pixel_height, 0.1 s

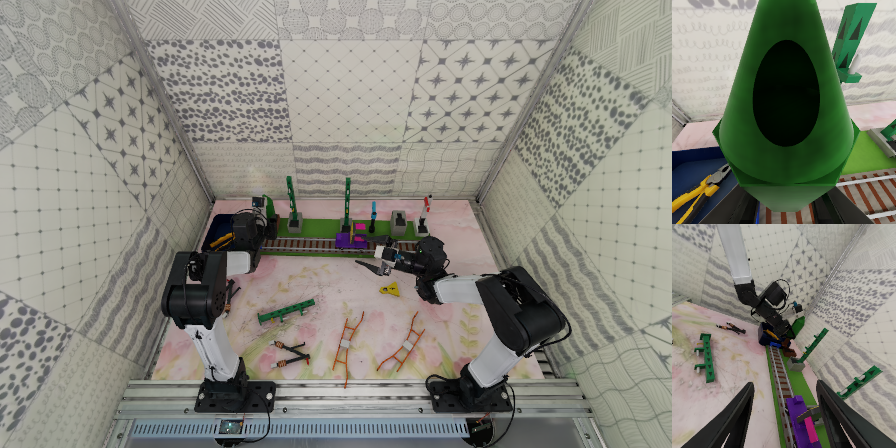R 76 669 464, -95 0 31, 27 -51 82, 66. L -233 735 652, 13 30 94, 99 0 -14, 44. Camera 878, 0 76 64, 100 0 0

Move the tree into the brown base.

R363250209500500500501 L266213142505491499456
